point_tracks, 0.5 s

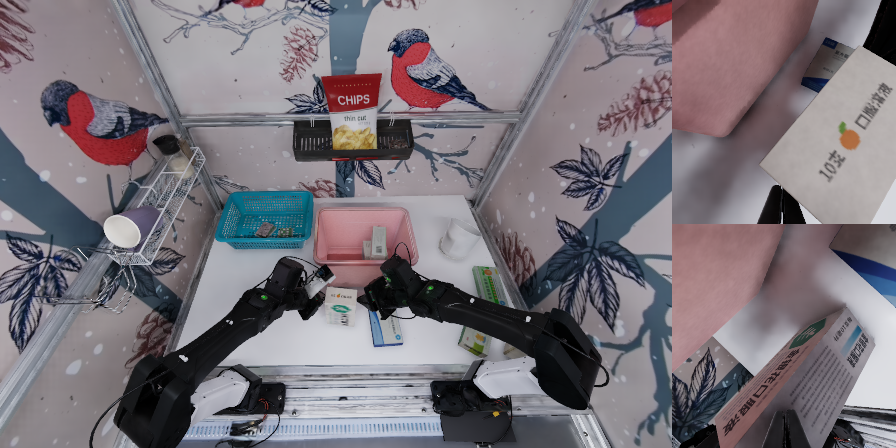R 75 224 806, -65 26 71, 37 93 -1, 0. L -41 218 808, 60 18 78, 54 63 -56, 0. Camera 886, 0 -65 -76
0: (393.6, 296.6, 0.721)
1: (359.9, 296.3, 0.806)
2: (362.4, 302.6, 0.806)
10: (293.0, 298.6, 0.715)
11: (323.8, 300.0, 0.803)
12: (320.4, 294.8, 0.814)

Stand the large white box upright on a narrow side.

0: (390.7, 294.7, 0.720)
1: (355.4, 292.0, 0.801)
2: (357.7, 298.2, 0.803)
10: (294.9, 297.4, 0.710)
11: (327.8, 299.4, 0.793)
12: (324.6, 294.0, 0.805)
